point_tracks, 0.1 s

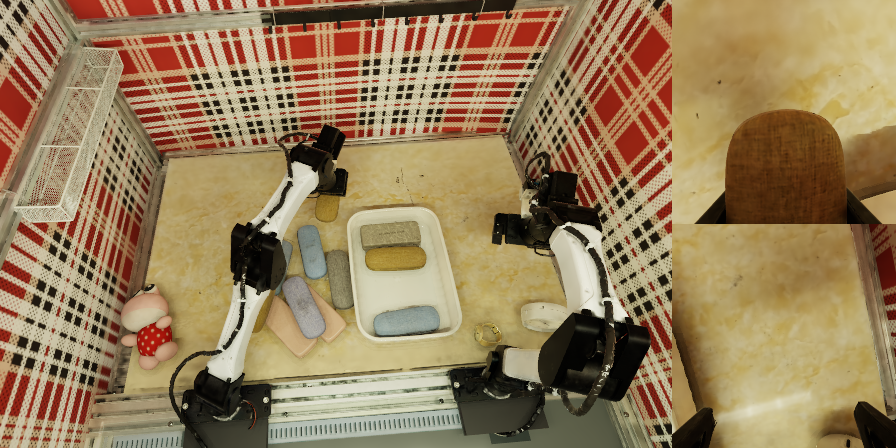R 424 26 913, 8 13 99, 99 12 -10, 92. L -16 -100 1075, 14 15 98, 98 10 -16, 61. Camera 977, -2 -51 -86
0: (538.7, 229.3, 0.794)
1: (492.0, 232.3, 0.918)
2: (541.3, 238.0, 0.908)
10: (322.8, 176.2, 0.958)
11: (344.7, 189.1, 1.069)
12: (316.0, 186.7, 1.082)

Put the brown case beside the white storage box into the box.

0: (538.8, 229.3, 0.794)
1: (492.0, 232.3, 0.918)
2: (541.2, 237.9, 0.908)
10: (321.5, 173.9, 0.951)
11: (335.8, 185.2, 1.067)
12: (321.6, 184.0, 1.072)
